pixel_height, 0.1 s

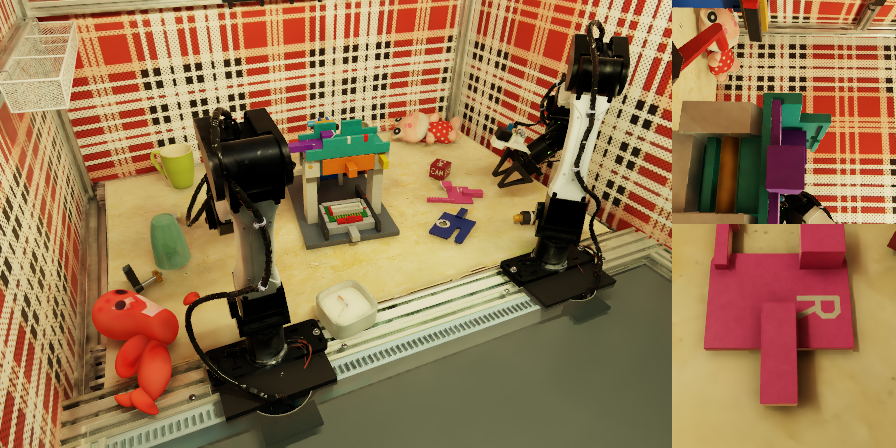R 422 584 1033, -70 71 4, 4 -1 100, 49. L -111 434 856, 51 0 86, 1 -100 0, 31. Camera 640, 0 58 82, 100 0 0

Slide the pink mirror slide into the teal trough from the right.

R500178056500500500501 L282157205500500500501
